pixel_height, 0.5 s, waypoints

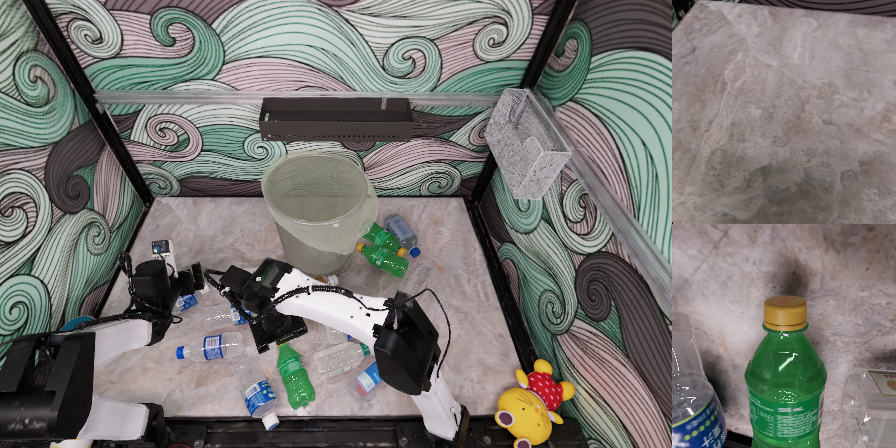R -114 748 306, -1 100 2, 91 0 42, 62. L -405 769 507, -16 46 88, 98 1 17, 94. Camera 881, 1 76 65, 100 -1 0

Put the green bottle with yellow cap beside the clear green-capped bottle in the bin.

R283344130497500498499 L179268112
